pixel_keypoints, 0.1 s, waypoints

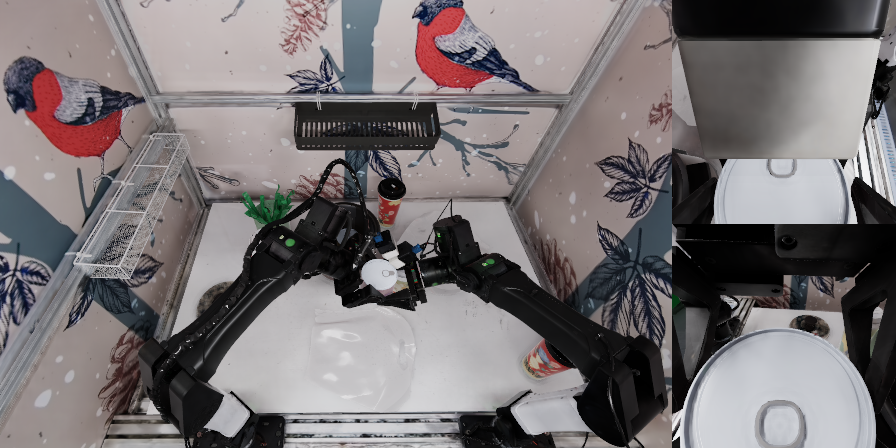R 94 131 711, -94 27 19, -9 -76 64, 74. L 82 113 684, 76 37 54, 9 76 -65, 89. Camera 908, 0 -63 -77

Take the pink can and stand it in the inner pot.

R598570500545607520542575483 L495552494545615493535543498
